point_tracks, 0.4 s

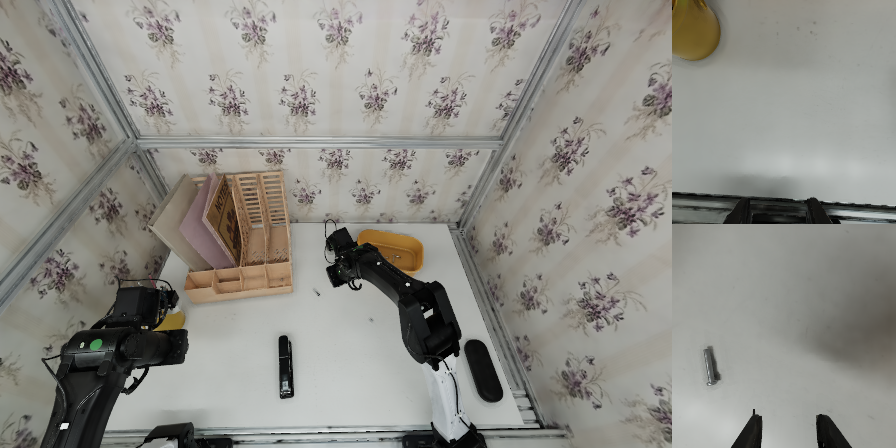R 9 176 944, -21 39 90, 89 -30 34, 28. L -357 279 650, -5 40 92, 100 -5 8, 28. Camera 883, 2 -68 -73
0: (347.7, 268.9, 0.837)
1: (332.1, 280.7, 0.936)
2: (345.3, 275.3, 0.953)
10: (148.2, 348.0, 0.540)
11: (188.1, 347.4, 0.652)
12: (165.9, 349.3, 0.648)

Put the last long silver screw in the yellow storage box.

0: (332.5, 274.3, 0.840)
1: (318.2, 287.0, 0.937)
2: (330.5, 280.0, 0.956)
10: (148.2, 348.1, 0.540)
11: (188.0, 347.5, 0.652)
12: (166.0, 349.3, 0.648)
